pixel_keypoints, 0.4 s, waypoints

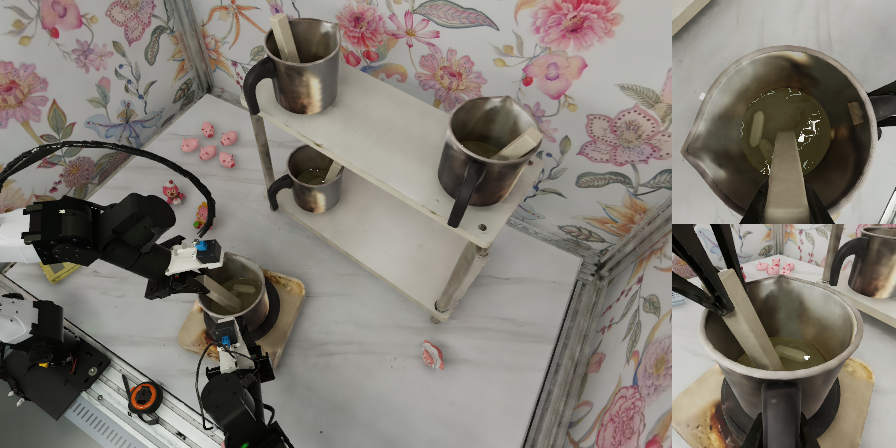R -171 193 774, -23 -60 76, 97 -21 12, 18. L -238 107 784, 56 44 70, 2 84 -55, 23. Camera 880, 0 -55 -84

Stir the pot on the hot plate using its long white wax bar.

R409753500399664501410660499 L312550502367611497371569507
